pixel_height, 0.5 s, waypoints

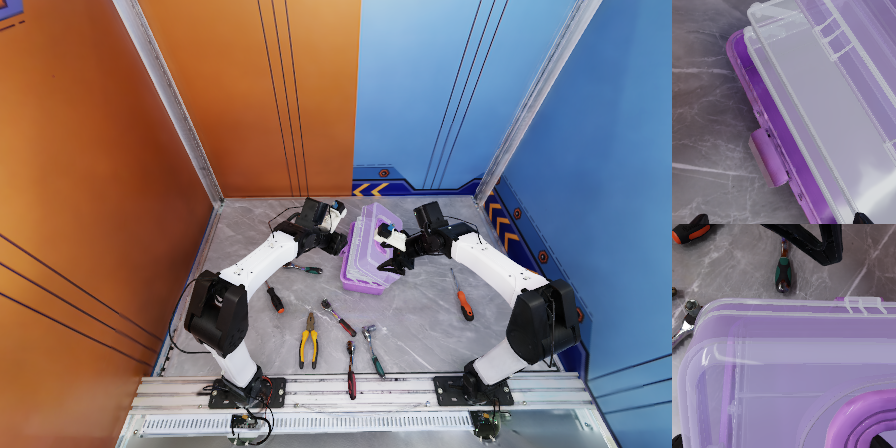R 138 693 467, -73 67 16, 20 -1 98, 79. L -2 698 537, 47 73 49, 79 -9 -61, 64. Camera 873, 0 76 65, 100 1 0

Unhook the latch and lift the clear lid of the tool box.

R400261180509497550494 L339235199499451506501
